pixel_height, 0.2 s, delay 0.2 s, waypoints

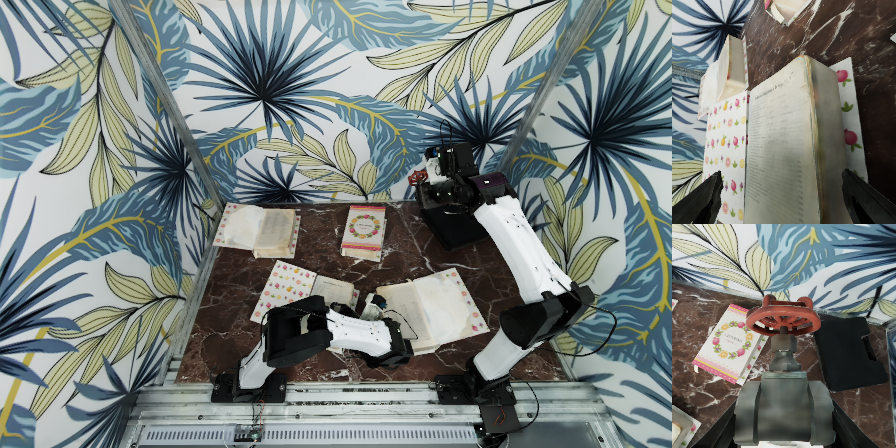R 244 545 561, -9 71 70, 98 -7 20, 58. L 3 800 322, -40 50 77, 60 78 -19, 89. Camera 879, -2 77 64, 100 3 0

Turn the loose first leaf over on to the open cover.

R428194335500501500459 L344313084501498499501
